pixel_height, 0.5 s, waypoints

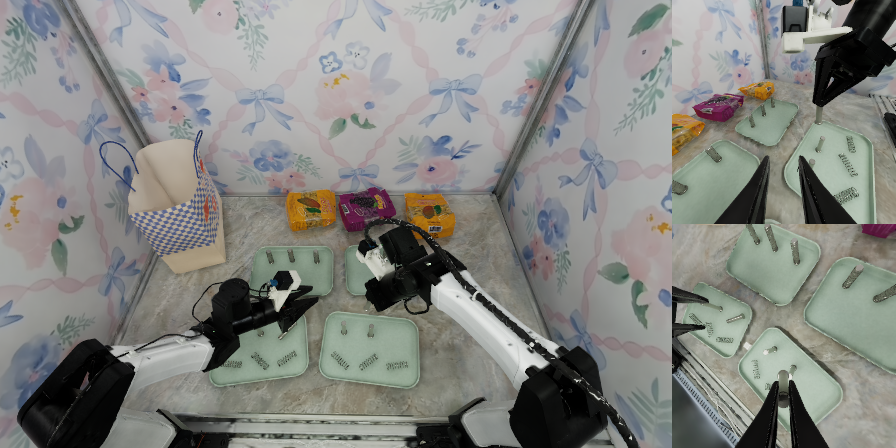R 59 711 381, -43 87 26, 80 23 55, 12. L -83 713 385, 87 21 45, 46 1 -89, 30. Camera 878, -3 76 64, 100 3 0

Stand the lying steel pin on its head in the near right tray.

R401313141509508489488 L310299152495501502501
